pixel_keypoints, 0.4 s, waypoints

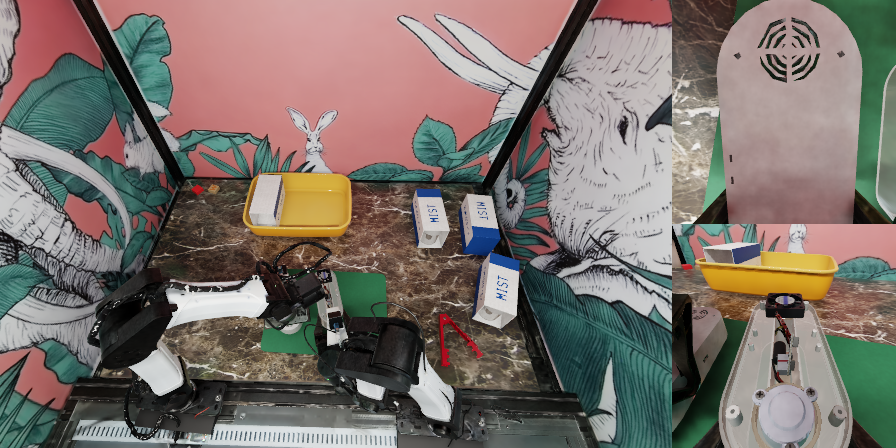R -12 249 860, -20 -64 75, 98 -16 12, 61. L -127 242 864, -4 34 94, 98 -15 10, 70. Camera 878, 0 -60 -80

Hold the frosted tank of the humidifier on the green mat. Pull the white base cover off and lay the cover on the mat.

R505701502489640506503636499 L449631519462634514445639517
